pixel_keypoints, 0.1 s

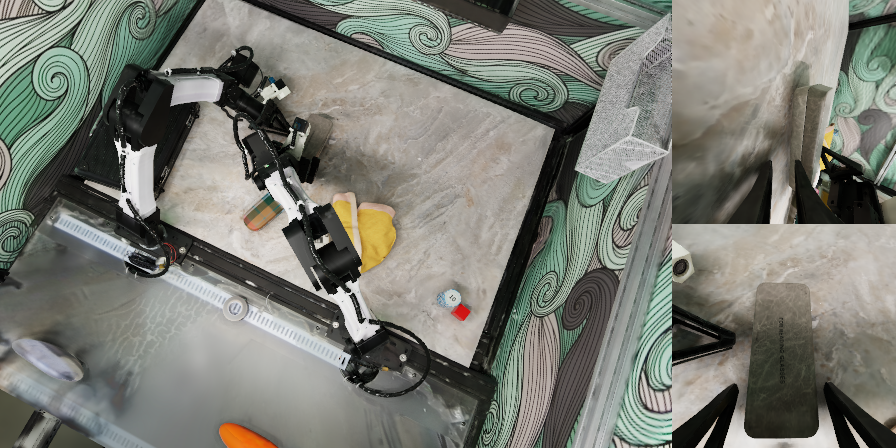R -91 -179 1047, 28 -38 88, 91 39 -12, 87. L -135 -253 1086, 78 44 44, 50 -2 -87, 19. Camera 1010, 0 -24 -97

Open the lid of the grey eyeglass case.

R448417502449389501483409503 L413325497453360500448364494
